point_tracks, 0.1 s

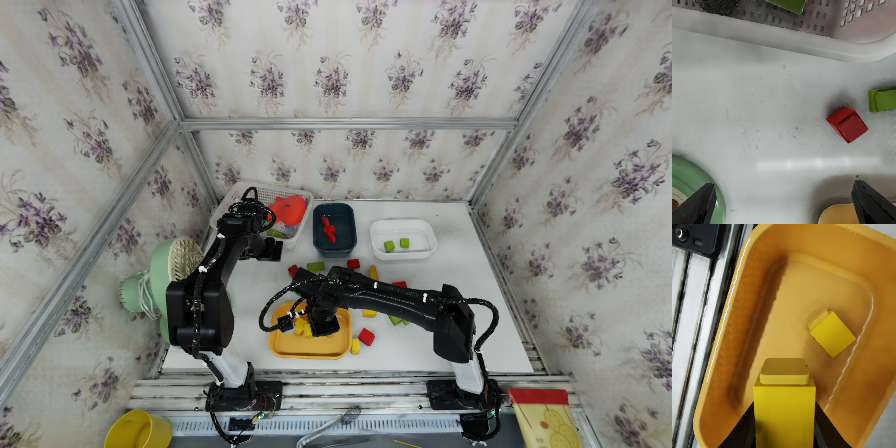R -57 293 774, -26 68 68, -32 -73 61, 31. L -236 105 886, 0 43 91, 100 4 -1, 89. Camera 889, 1 -64 -77
0: (325.7, 307.8, 0.692)
1: (318.5, 336.8, 0.759)
2: (313.5, 319.5, 0.790)
10: (253.0, 243.1, 0.777)
11: (279.9, 257.2, 0.885)
12: (246.2, 255.8, 0.887)

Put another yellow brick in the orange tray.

0: (325.9, 311.4, 0.711)
1: (317.3, 334.2, 0.787)
2: (315.4, 327.5, 0.799)
10: (253.0, 243.0, 0.777)
11: (279.9, 257.2, 0.885)
12: (246.2, 255.8, 0.887)
